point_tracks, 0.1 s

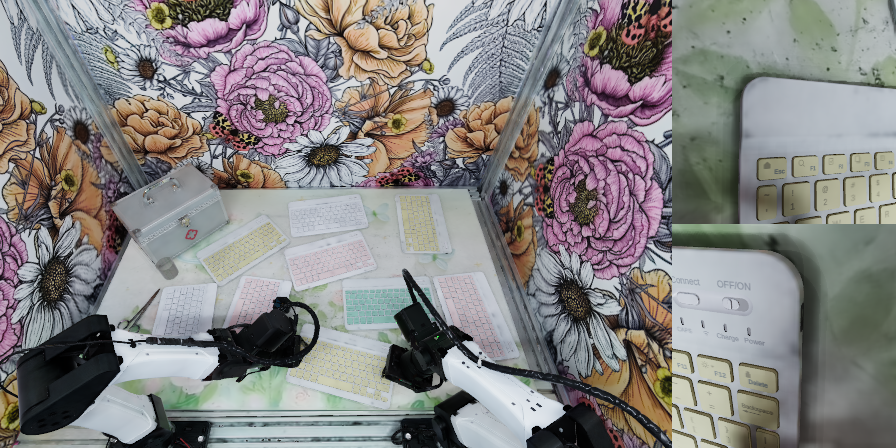R 132 351 826, -32 57 76, 91 40 8, 40. L -92 297 863, 47 23 85, 88 -8 -46, 41. Camera 877, 0 -65 -76
0: (419.2, 362.2, 0.735)
1: (381.7, 372.0, 0.824)
2: (405.2, 381.5, 0.829)
10: (266.0, 351.3, 0.760)
11: (308.5, 348.8, 0.849)
12: (287.3, 346.8, 0.877)

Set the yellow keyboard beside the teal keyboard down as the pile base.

0: (418.0, 361.4, 0.737)
1: (380.8, 370.1, 0.827)
2: (404.1, 379.4, 0.833)
10: (263.9, 353.3, 0.764)
11: (305.5, 350.2, 0.854)
12: (284.4, 348.2, 0.881)
